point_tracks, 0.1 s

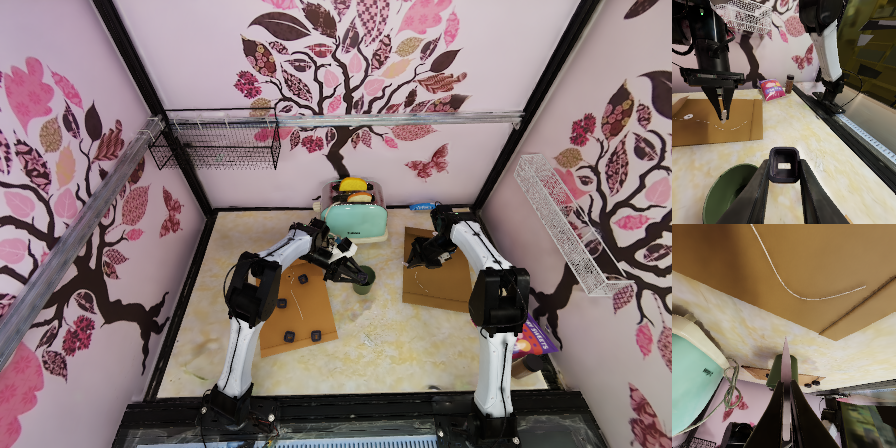R 247 133 941, -49 55 68, 23 83 -51, 9. L 64 153 847, 90 44 -9, -37 62 -69, 30. Camera 907, 0 -65 -76
0: (437.1, 246.3, 0.860)
1: (409.0, 260.3, 0.948)
2: (412.1, 268.2, 0.933)
10: (321.7, 257.5, 0.857)
11: (354.9, 281.8, 0.829)
12: (360.2, 269.3, 0.864)

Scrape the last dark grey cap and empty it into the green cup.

0: (439.4, 241.2, 0.840)
1: (404.5, 253.8, 0.911)
2: (406.2, 259.5, 0.901)
10: (325.0, 252.6, 0.885)
11: (356.0, 276.9, 0.876)
12: (360.1, 267.1, 0.901)
